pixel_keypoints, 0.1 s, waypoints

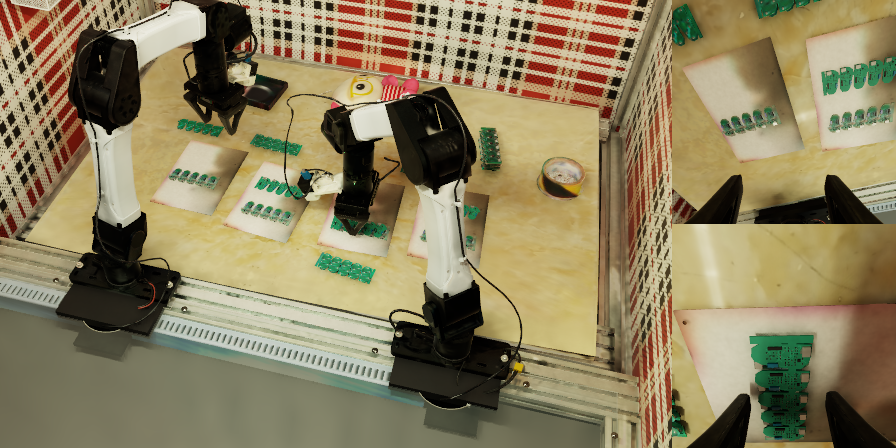R 41 -11 1430, 0 68 74, 25 -71 66, 54. L -232 -202 1422, -1 68 73, 82 42 -38, 58. Camera 1068, 0 -68 -73

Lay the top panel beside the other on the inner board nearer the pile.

R524432502519516502527481500 L377273501400360500368337502
